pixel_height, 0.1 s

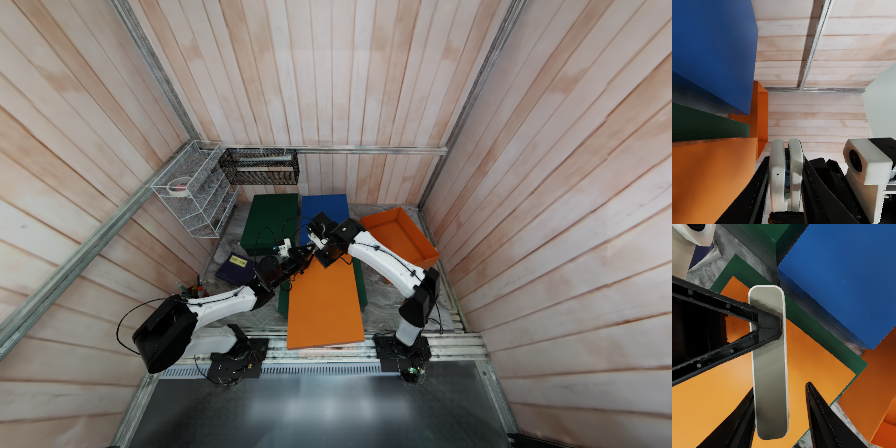R -34 651 380, -23 94 26, 73 -1 69, 48. L -88 649 415, 71 2 71, 1 -100 2, 27. Camera 874, 0 77 64, 100 0 0

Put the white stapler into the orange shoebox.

R324258220500498502488 L313249225500500500493
